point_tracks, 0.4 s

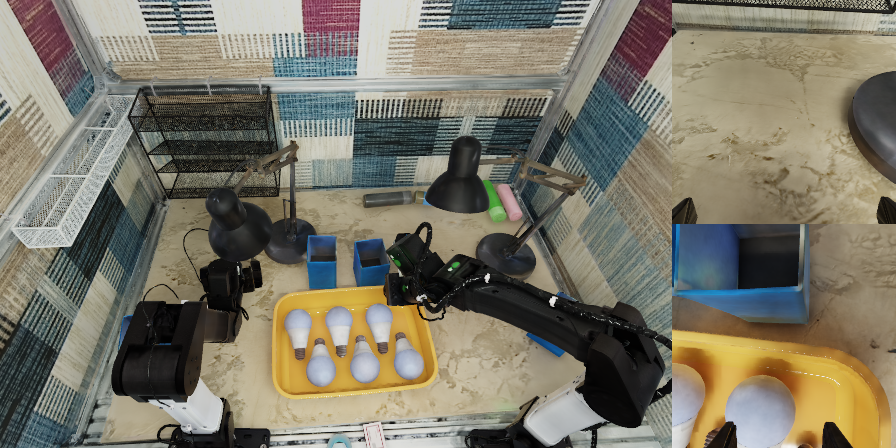R 137 149 866, -22 21 95, 97 -2 23, 44. L -260 103 974, -17 -41 90, 98 -12 13, 92. Camera 886, 0 -65 -76
0: (419.2, 287.2, 0.751)
1: (383.1, 291.2, 0.858)
2: (409.8, 289.4, 0.873)
10: (229.8, 291.5, 0.867)
11: (256.0, 261.7, 0.981)
12: (210.9, 267.5, 0.967)

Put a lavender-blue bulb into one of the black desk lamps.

0: (402.8, 298.6, 0.734)
1: (372.0, 309.9, 0.839)
2: (400.3, 308.7, 0.849)
